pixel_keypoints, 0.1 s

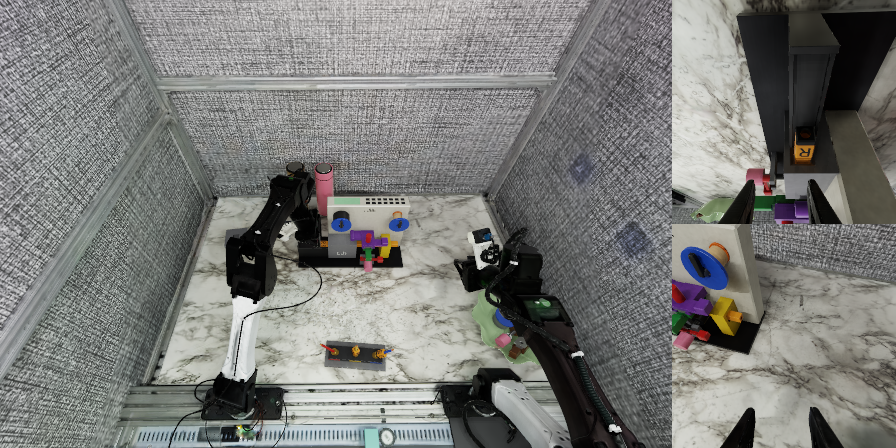R 340 101 779, -20 -25 95, 97 -20 15, 36. L -59 50 947, 35 61 71, 4 -76 64, 35. Camera 887, -1 -63 -78

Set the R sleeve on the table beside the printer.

R659586500617561499637553501 L466485507483507512481531507
